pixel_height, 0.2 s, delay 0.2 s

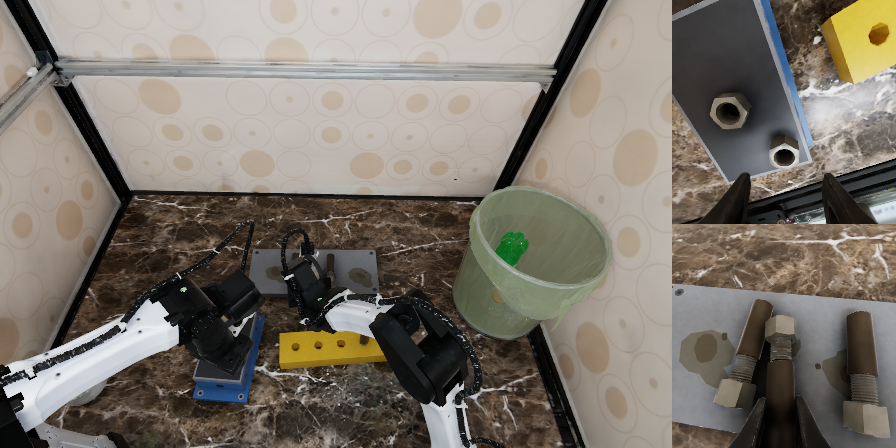R -50 834 521, -14 66 74, 99 4 15, 21. L -190 757 294, 4 100 9, 91 0 -40, 51. Camera 881, 2 76 65, 100 -3 0

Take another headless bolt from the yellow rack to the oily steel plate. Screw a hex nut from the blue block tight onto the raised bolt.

R312273061511516497489 L228359124499500501501
